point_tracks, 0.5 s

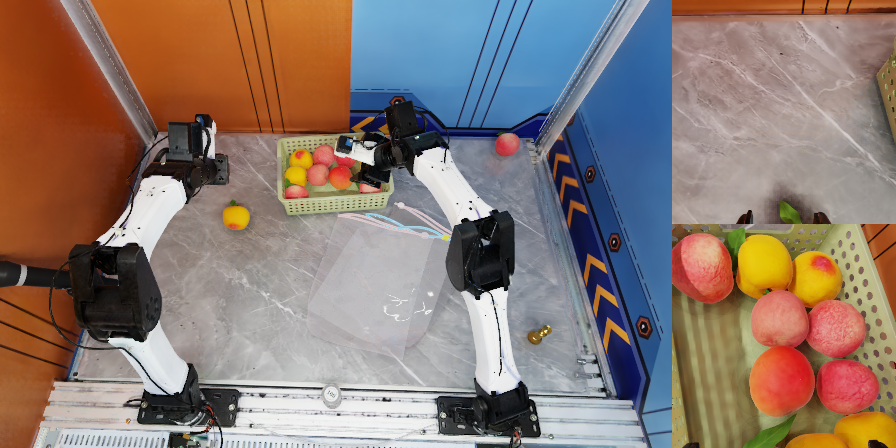R 52 -146 1002, -59 4 81, 15 -97 16, 74. L -281 -136 968, 4 -22 97, 100 3 -3, 27. Camera 933, -1 -51 -86
0: (391.7, 155.5, 0.905)
1: (354.6, 182.7, 0.994)
2: (360.1, 146.1, 1.009)
10: (198.0, 171.2, 0.851)
11: (226.4, 166.5, 0.968)
12: (206.8, 166.0, 0.969)

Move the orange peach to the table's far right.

0: (372.0, 163.8, 0.971)
1: (338.8, 188.5, 1.060)
2: (344.9, 153.7, 1.076)
10: (198.0, 171.2, 0.851)
11: (226.5, 166.5, 0.968)
12: (206.7, 166.0, 0.969)
